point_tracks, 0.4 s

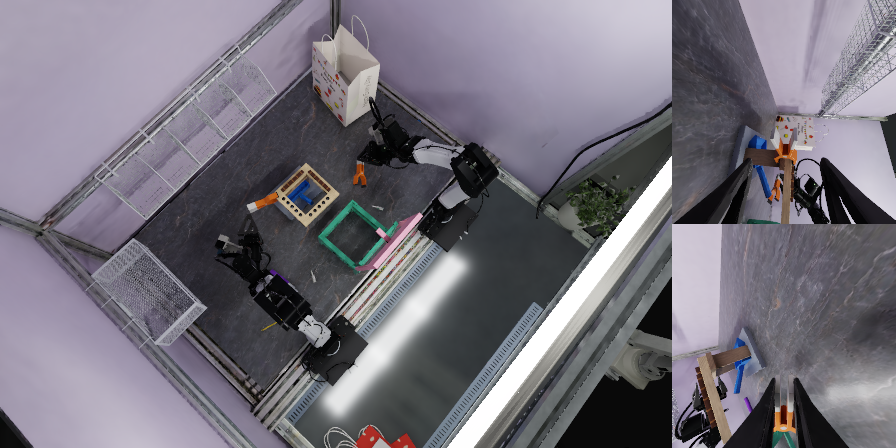R 92 -233 1543, -71 11 70, 71 16 69, 17. L -282 -6 1429, -8 -93 36, 0 -36 -93, 65. Camera 1498, 0 -27 -96
0: (388.2, 151.1, 1.460)
1: (358.1, 157.4, 1.531)
2: (365.0, 160.2, 1.556)
10: (251.3, 256.8, 1.386)
11: (248.4, 217.3, 1.389)
12: (253.2, 226.7, 1.469)

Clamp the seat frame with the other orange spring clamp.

0: (386.7, 150.4, 1.455)
1: (352.8, 144.5, 1.487)
2: (354.1, 147.4, 1.505)
10: (251.4, 256.8, 1.386)
11: (248.4, 217.3, 1.389)
12: (253.2, 226.7, 1.469)
